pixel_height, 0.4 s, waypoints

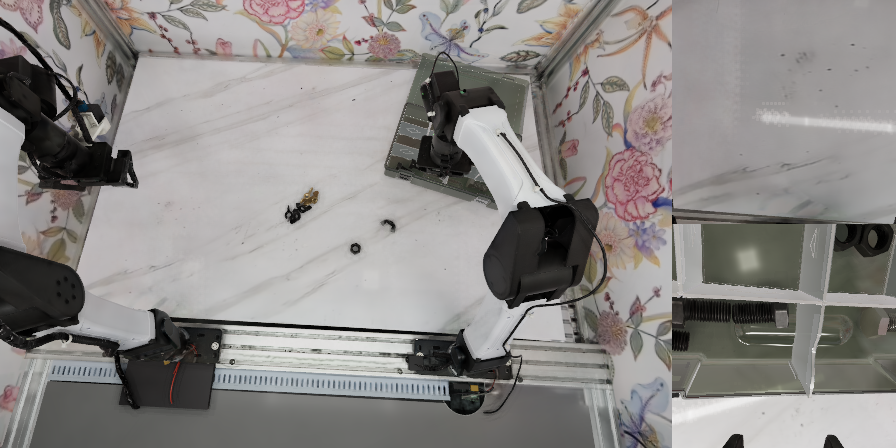R 233 685 346, 21 98 7, 95 -18 -25, 38. L -424 594 272, 0 100 -1, 100 0 5, 95. Camera 792, 0 95 31, 100 0 0

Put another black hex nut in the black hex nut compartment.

R382216109493492520501 L107184198
